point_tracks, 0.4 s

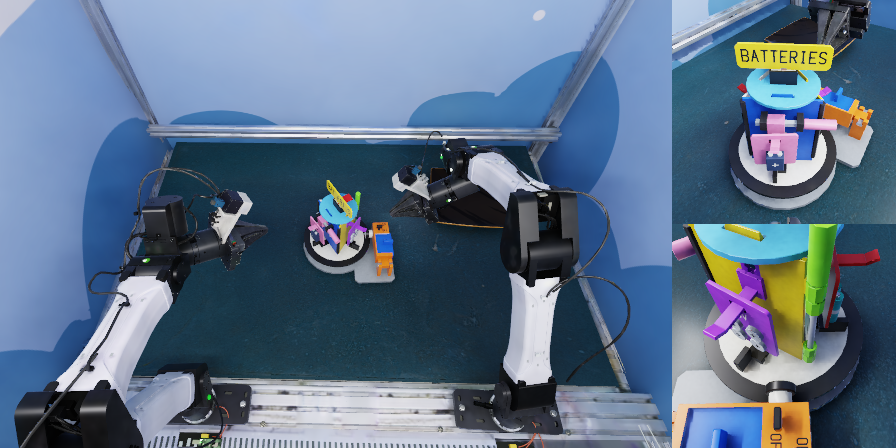R 142 -28 897, -84 37 41, -5 -79 61, 0. L -151 13 750, 78 -23 58, 56 68 -48, 0. Camera 847, 0 -57 -82
0: (443.5, 192.2, 0.848)
1: (396.3, 215.7, 0.891)
2: (395.0, 209.2, 0.903)
10: (201.4, 246.4, 0.680)
11: (263.0, 233.7, 0.745)
12: (258.3, 226.9, 0.755)

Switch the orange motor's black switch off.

0: (445.2, 190.3, 0.852)
1: (398.0, 212.9, 0.898)
2: (396.9, 206.3, 0.910)
10: (201.4, 246.4, 0.680)
11: (263.0, 233.7, 0.745)
12: (258.4, 226.9, 0.755)
